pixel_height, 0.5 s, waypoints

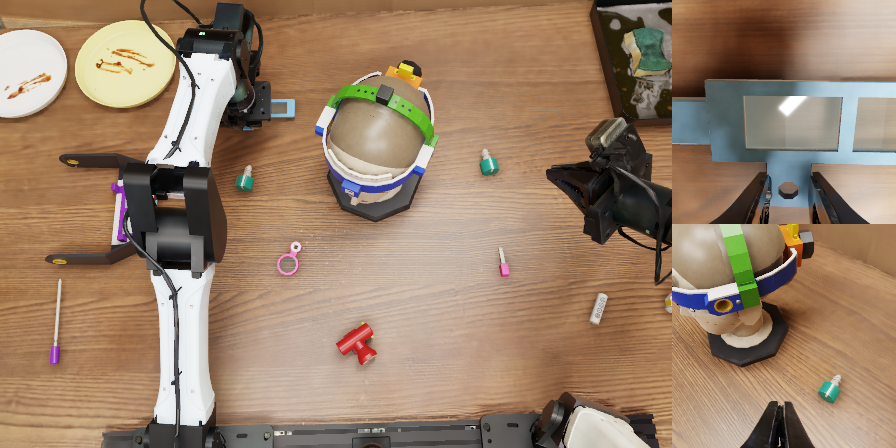R 261 660 291, -63 50 59, 70 3 72, 3. L -176 861 487, -1 99 13, 100 1 2, 20. Camera 888, -3 94 33, 100 3 0

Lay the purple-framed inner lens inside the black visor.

R519169240486502535511 L262091120516481471493
